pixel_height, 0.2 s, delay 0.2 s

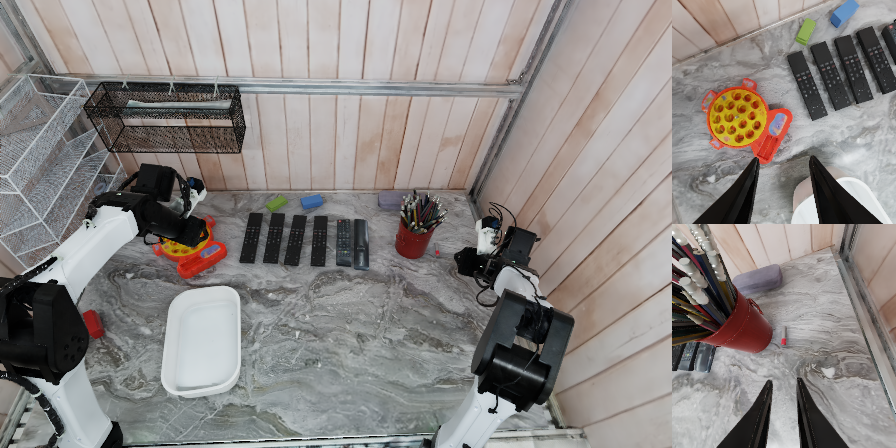R 350 781 547, -19 67 72, 96 29 -2, 25. L -318 722 564, 18 87 46, 93 0 -37, 53. Camera 879, 3 77 64, 100 -3 0

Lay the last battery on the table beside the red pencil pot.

R462258095499500500501 L195232157500500500501
